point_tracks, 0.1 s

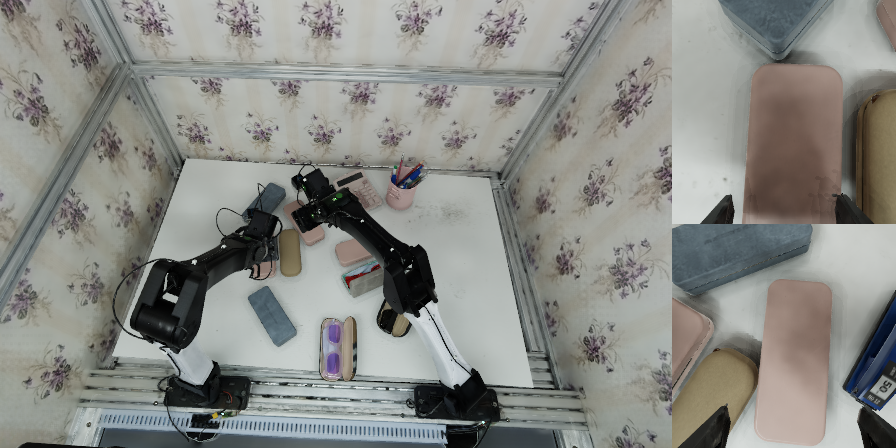R -81 -25 1074, -36 9 93, 79 -49 35, 77. L -222 76 1063, -12 6 99, 99 -11 13, 58. Camera 995, 1 -54 -84
0: (321.5, 210.7, 0.962)
1: (294.8, 223.7, 1.057)
2: (321.7, 207.8, 1.091)
10: (256.1, 250.6, 0.944)
11: (273.4, 248.4, 1.068)
12: (246.5, 251.7, 1.058)

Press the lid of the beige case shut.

0: (321.4, 210.6, 0.949)
1: (295.4, 221.9, 1.048)
2: (324.1, 207.3, 1.077)
10: (254.3, 246.6, 0.935)
11: (274.5, 247.6, 1.058)
12: (245.4, 251.2, 1.050)
